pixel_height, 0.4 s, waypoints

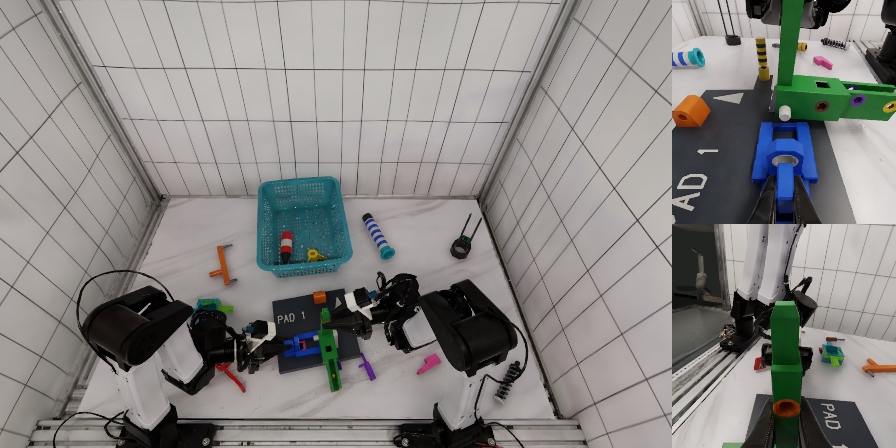R -17 735 337, -98 1 -21, -21 -10 97, 14. L -121 837 322, 94 27 19, 20 0 -98, 10. Camera 886, 0 76 65, 100 0 0

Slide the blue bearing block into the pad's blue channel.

R328321151499501500486 L290343052501500500490
